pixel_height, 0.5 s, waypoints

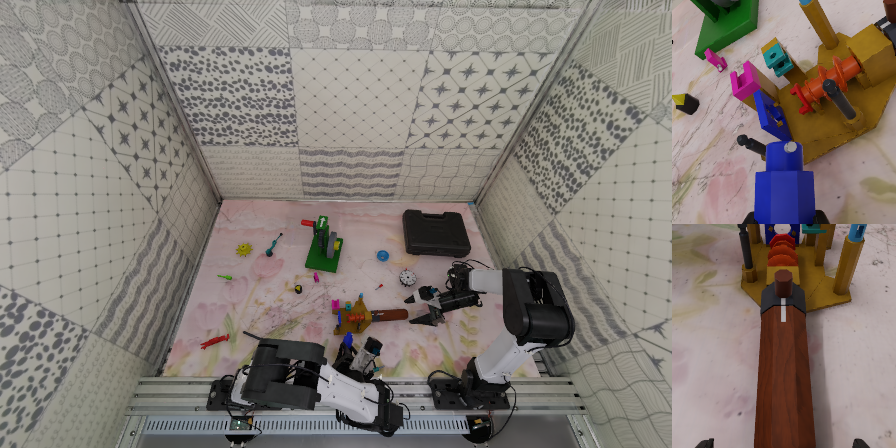R 252 837 335, -86 50 -7, -7 1 100, 59. L 44 817 216, -9 48 87, 83 52 -20, 25. Camera 888, 1 77 64, 100 -2 0

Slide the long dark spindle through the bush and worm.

R393315024501500500501 L347349071500500500475
